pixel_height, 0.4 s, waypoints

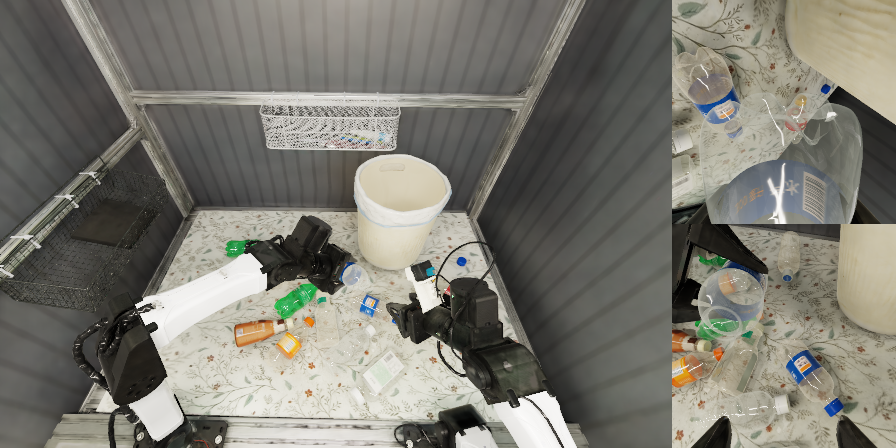R 141 569 285, -47 57 68, 87 16 47, 55. L 23 603 391, 65 69 32, 41 -67 62, 57. Camera 809, -1 74 68, 100 1 0

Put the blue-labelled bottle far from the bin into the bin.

R372289257528492493501 L347271206500500500459
